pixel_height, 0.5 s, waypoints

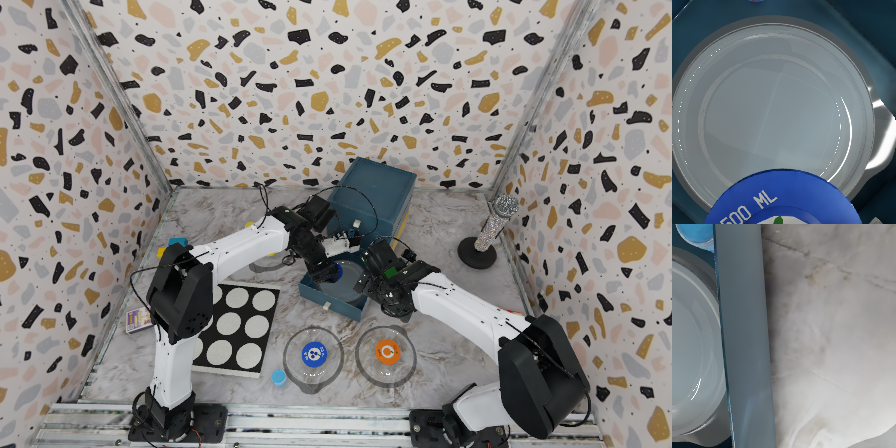R 115 770 410, -6 92 40, 84 26 -47, 93. L -15 761 483, 38 92 11, 32 -2 -95, 62. Camera 866, 0 77 64, 100 0 0

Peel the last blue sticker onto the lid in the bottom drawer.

R384290088505501506501 L338267091502502503494
